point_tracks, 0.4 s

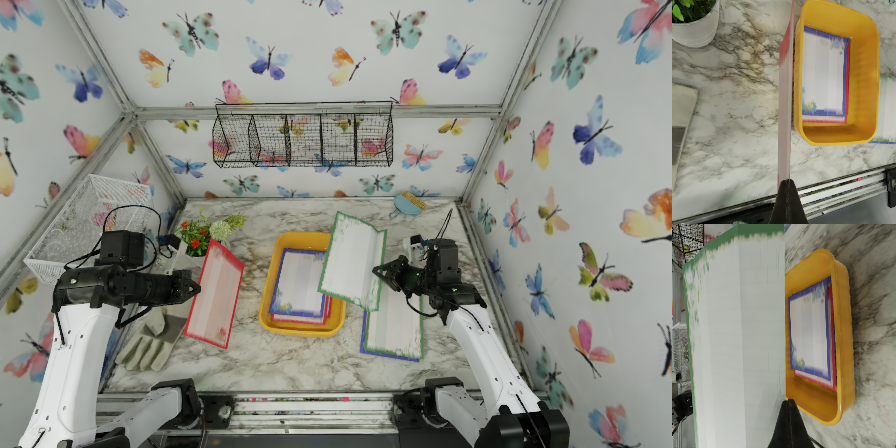R 106 119 771, -72 -9 69, 51 60 61, 1. L -325 150 697, 34 21 92, 94 -17 -30, 1. Camera 901, -1 -63 -77
0: (420.7, 280.8, 0.688)
1: (376.0, 268.5, 0.764)
2: (379.5, 272.7, 0.777)
10: (147.6, 288.0, 0.587)
11: (198.4, 288.4, 0.694)
12: (191.3, 289.3, 0.700)

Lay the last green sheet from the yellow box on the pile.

0: (443.2, 294.9, 0.690)
1: (395.8, 282.7, 0.765)
2: (398.8, 286.6, 0.777)
10: (147.6, 288.0, 0.587)
11: (198.3, 288.3, 0.694)
12: (191.4, 289.3, 0.700)
